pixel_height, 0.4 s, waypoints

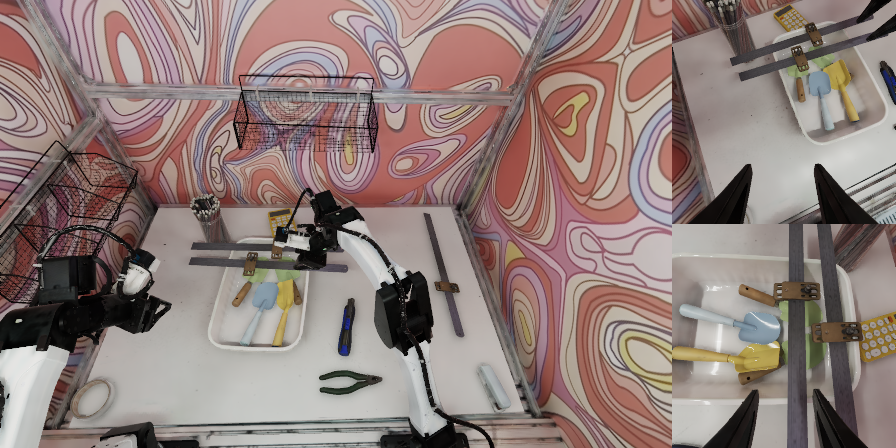R -82 764 514, -59 81 6, 2 -6 100, 51. L -370 654 325, 22 79 56, 93 -1 -36, 59. Camera 910, 2 76 64, 100 -3 0

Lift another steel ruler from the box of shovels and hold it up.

R299257125492502502499 L154302256500500500501
